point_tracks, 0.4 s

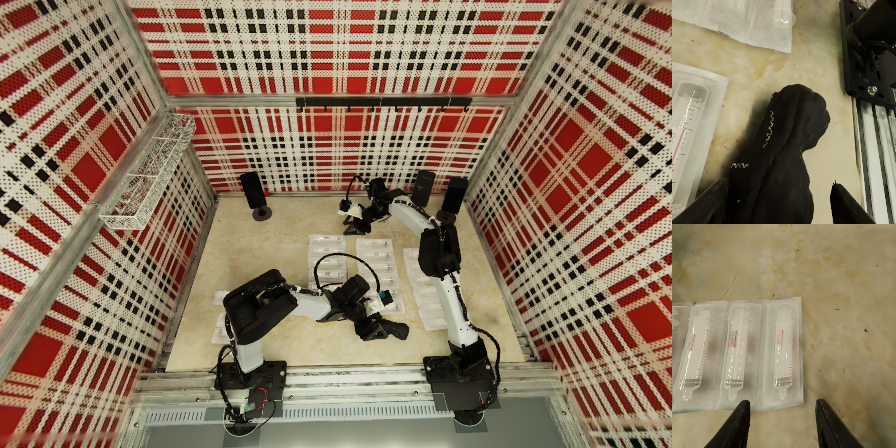R 40 14 1042, -75 42 51, 0 -77 64, 46. L 141 322 863, 76 52 39, 10 51 -86, 69. Camera 910, 2 -62 -78
0: (372.4, 213.7, 0.981)
1: (346.8, 234.5, 1.020)
2: (346.4, 220.9, 1.063)
10: (352.8, 310.8, 0.816)
11: (384.2, 338.1, 0.824)
12: (377.6, 314.7, 0.901)

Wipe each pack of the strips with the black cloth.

0: (372.6, 213.8, 0.979)
1: (347.0, 234.5, 1.020)
2: (346.6, 221.2, 1.062)
10: (354.2, 312.0, 0.824)
11: (383.0, 329.9, 0.861)
12: (380.7, 322.3, 0.886)
